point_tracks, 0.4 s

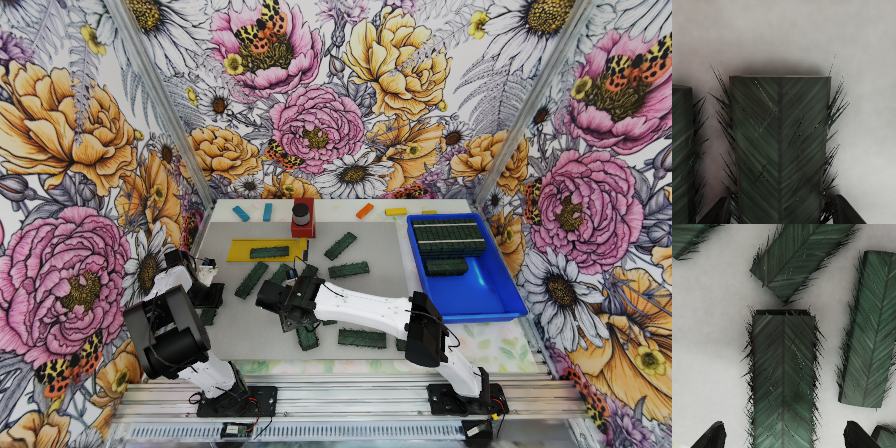R -95 257 799, -9 37 92, 95 -25 19, 65. L -396 249 899, 1 50 87, 100 1 -2, 58. Camera 885, 0 -65 -76
0: (301.5, 311.3, 0.688)
1: (287.6, 319.8, 0.791)
2: (316.9, 310.5, 0.807)
10: (194.3, 291.5, 0.795)
11: (223.1, 303.0, 0.898)
12: (198.7, 302.5, 0.899)

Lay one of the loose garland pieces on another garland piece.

0: (300.5, 312.5, 0.691)
1: (285.5, 320.3, 0.793)
2: (314.9, 311.2, 0.811)
10: (194.6, 292.0, 0.795)
11: (218.6, 303.3, 0.898)
12: (203.9, 303.0, 0.899)
